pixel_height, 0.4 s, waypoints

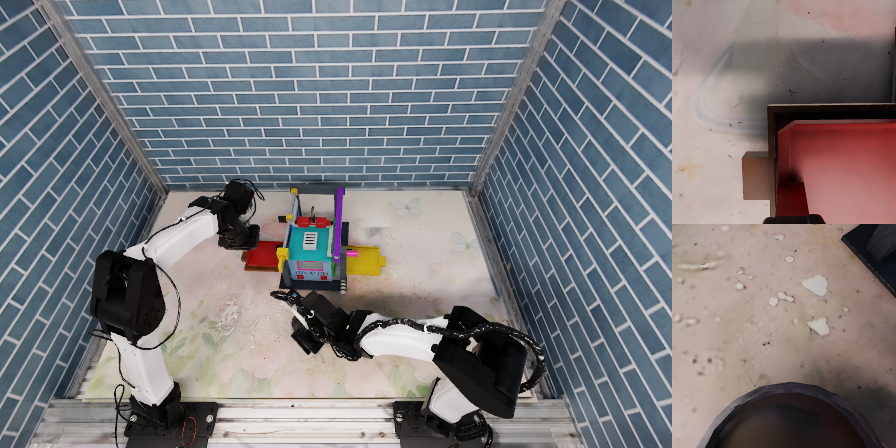R -91 814 322, -50 77 39, 62 0 79, 67. L -268 766 541, 1 95 31, 100 1 -5, 16. Camera 875, -1 78 63, 100 2 0

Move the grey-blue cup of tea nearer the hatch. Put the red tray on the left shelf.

R302318079505504506459 L248245109501499500484
